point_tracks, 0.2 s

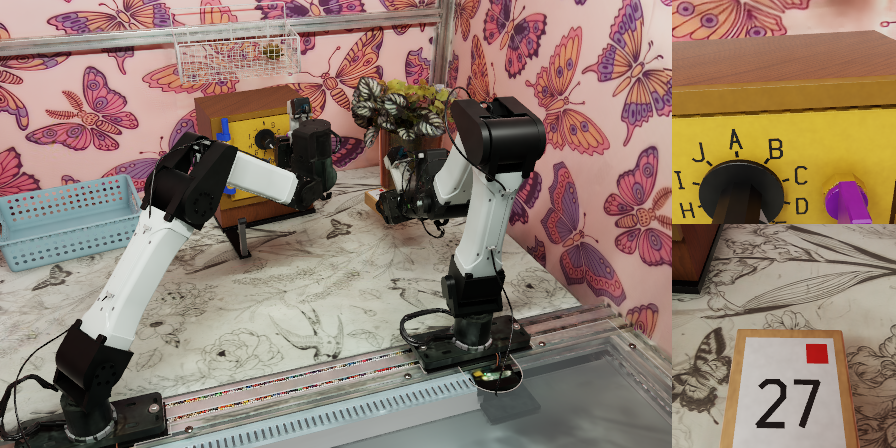R 115 -43 1294, -40 -2 91, 89 -24 39, 48. L -103 -175 1257, -41 -48 77, 91 -17 38, 37. Camera 715, 0 -86 -51
0: (419.5, 203.1, 1.184)
1: (376.1, 207.6, 1.280)
2: (403.1, 200.3, 1.307)
10: (308.5, 163.3, 1.164)
11: (299.4, 138.4, 1.267)
12: (273.6, 141.5, 1.246)

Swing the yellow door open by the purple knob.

0: (419.5, 203.1, 1.184)
1: (384.9, 205.1, 1.289)
2: (394.6, 202.5, 1.298)
10: (316.5, 167.4, 1.174)
11: (306.6, 143.4, 1.279)
12: (281.4, 147.1, 1.258)
